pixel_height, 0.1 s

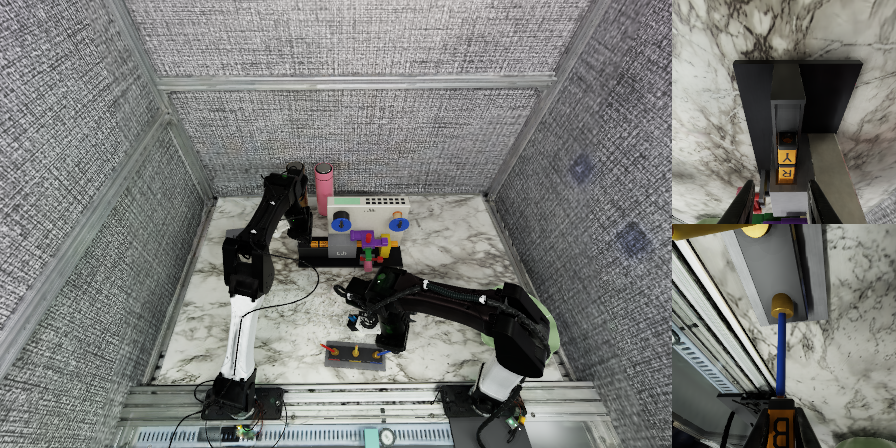R 149 787 229, 19 95 -25, 33 17 93, 16. L -94 768 570, 26 96 1, 0 -1 100, 36. Camera 887, 0 78 63, 100 1 0

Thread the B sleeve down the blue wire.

R393348092501501501484 L308237119500500500499
